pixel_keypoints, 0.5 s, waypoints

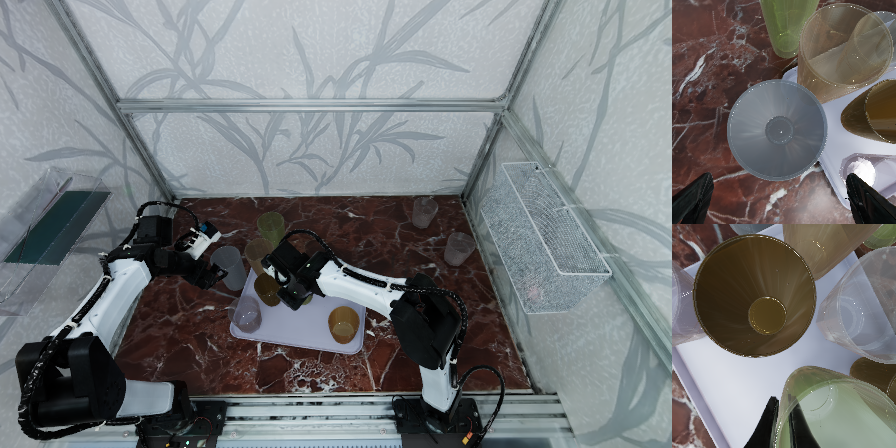R -120 189 853, -32 37 87, 58 -65 49, 10. L -340 113 845, 34 17 93, 81 44 -38, 95. Camera 883, 0 -64 -77

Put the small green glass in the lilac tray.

R466591494452607497457599493 L340558500391579498362546502
